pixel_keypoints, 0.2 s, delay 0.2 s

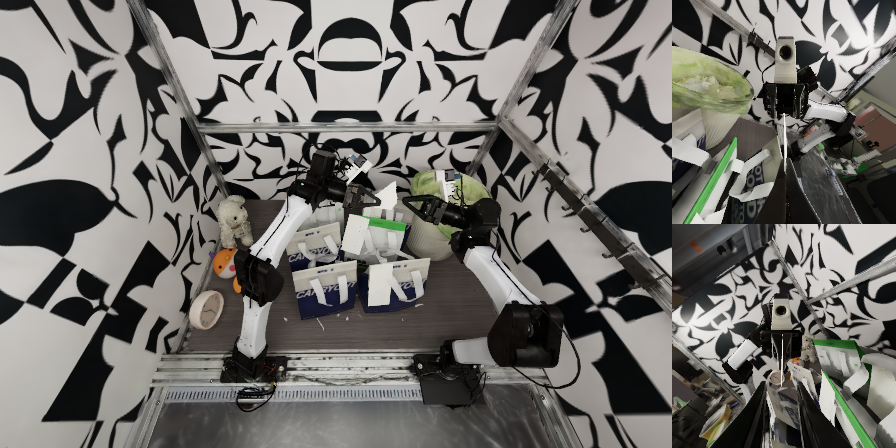R 201 -64 667, -95 -31 9, 17 -26 95, 31. L 115 -63 681, 96 27 -8, -15 25 -96, 0. Camera 893, 1 -63 -78

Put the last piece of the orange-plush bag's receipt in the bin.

R612486501571469493569464506 L500451500540468506540466494
